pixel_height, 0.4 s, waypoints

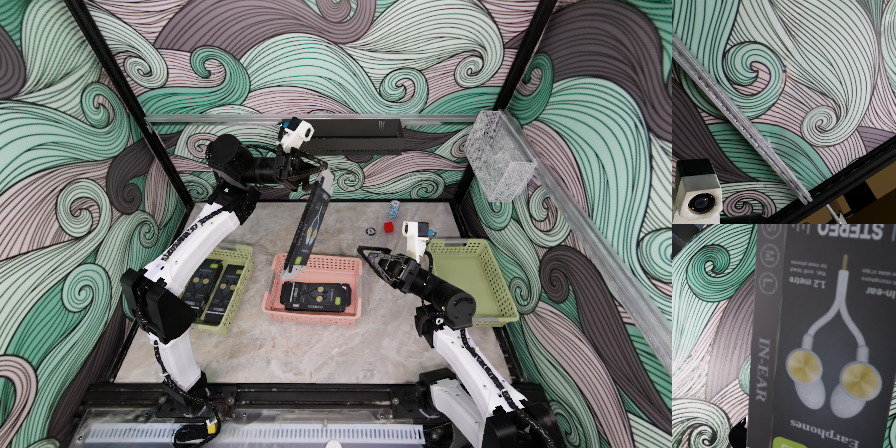R 61 479 330, -86 -45 25, -17 71 69, 83. L -23 370 455, 97 -14 -21, -22 -84 -50, 58. Camera 883, 0 76 65, 100 1 0

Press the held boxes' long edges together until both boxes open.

R367255395497499499501 L320167535506499496493
